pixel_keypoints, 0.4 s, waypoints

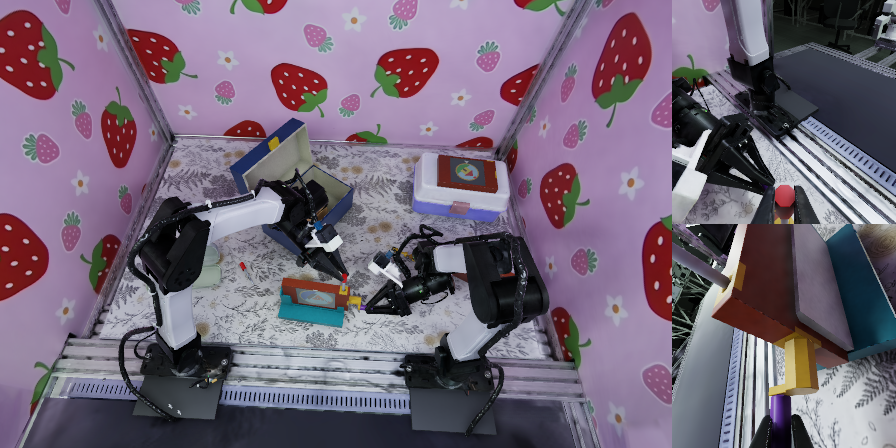R 83 201 874, -89 42 17, 10 -19 98, 12. L 11 108 791, 70 70 -14, -69 60 -41, 11. Camera 911, 1 -56 -83

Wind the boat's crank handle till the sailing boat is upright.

R580594499532625500533618492 L468519509502581511508572505
